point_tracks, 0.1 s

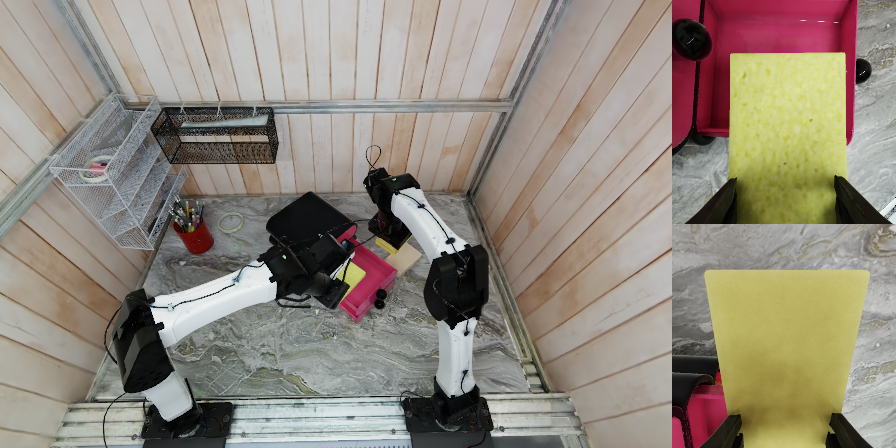R 154 47 889, 15 49 86, 74 52 -42, 56. L -9 157 783, 31 28 91, 76 49 -42, 63. Camera 880, -1 -64 -77
0: (390.4, 219.1, 0.786)
1: (379.5, 233.3, 0.905)
2: (401.3, 247.8, 0.873)
10: (314.3, 281.4, 0.674)
11: (345.2, 296.7, 0.766)
12: (320.1, 277.5, 0.800)

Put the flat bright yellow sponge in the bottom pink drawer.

0: (379.0, 227.2, 0.763)
1: (370.2, 241.3, 0.881)
2: (390.5, 256.3, 0.850)
10: (298.9, 293.4, 0.638)
11: (332.7, 307.9, 0.730)
12: (308.8, 287.9, 0.763)
